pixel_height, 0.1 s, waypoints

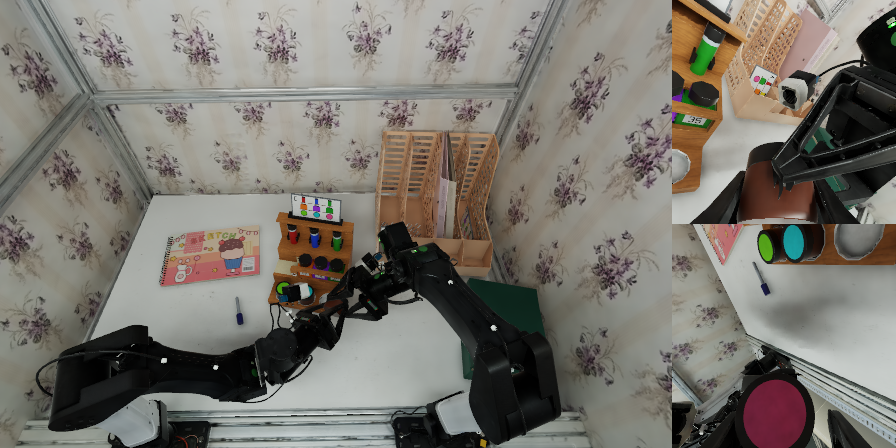R 10 690 353, -78 61 -8, 61 74 -27, 58. L -3 698 352, 63 11 77, 64 -64 -43, 44. Camera 873, 0 76 65, 100 0 0

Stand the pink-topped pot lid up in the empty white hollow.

R338304179503501500500 L336307175501500500456
